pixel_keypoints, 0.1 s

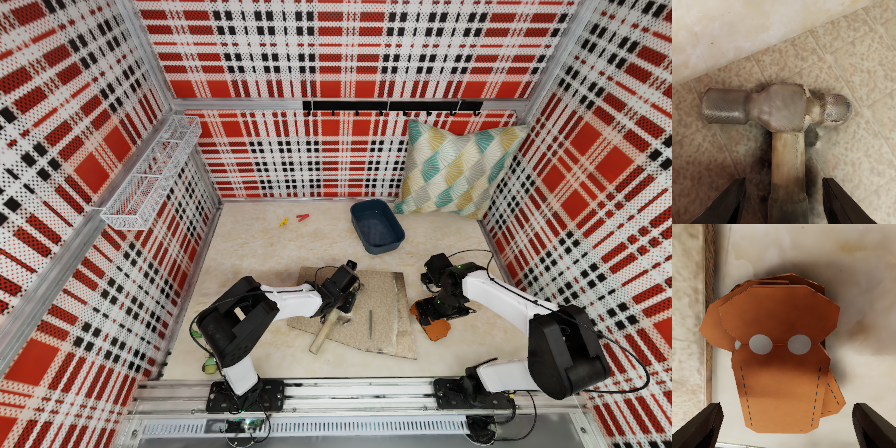R 307 290 845, 0 67 74, 97 -18 16, 86. L 26 232 911, 26 17 95, 87 39 -30, 50. Camera 884, 1 -64 -76

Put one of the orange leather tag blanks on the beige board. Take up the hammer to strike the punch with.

R607613520581644521610633519 L499611512519614509498598512
